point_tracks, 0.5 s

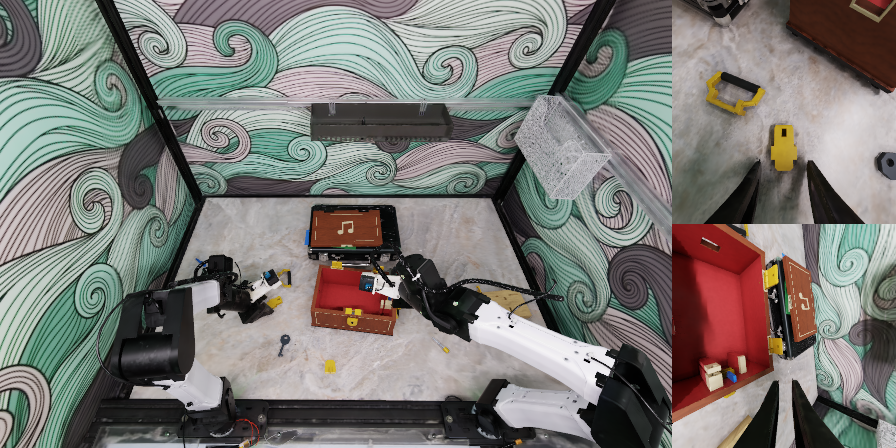R 140 127 802, -26 -18 95, 14 -98 -15, 15. L -201 232 924, 50 30 81, 52 65 -56, 47. Camera 871, 0 -65 -76
0: (416.1, 293.1, 0.688)
1: (390.9, 281.3, 0.804)
2: (393.3, 268.0, 0.799)
10: (234.8, 299.9, 0.826)
11: (270.8, 313.8, 0.905)
12: (261.7, 295.5, 0.942)

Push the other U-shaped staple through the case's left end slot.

0: (416.1, 293.1, 0.688)
1: (390.9, 281.4, 0.804)
2: (393.3, 267.9, 0.799)
10: (235.2, 300.6, 0.830)
11: (270.8, 314.6, 0.909)
12: (261.8, 296.9, 0.946)
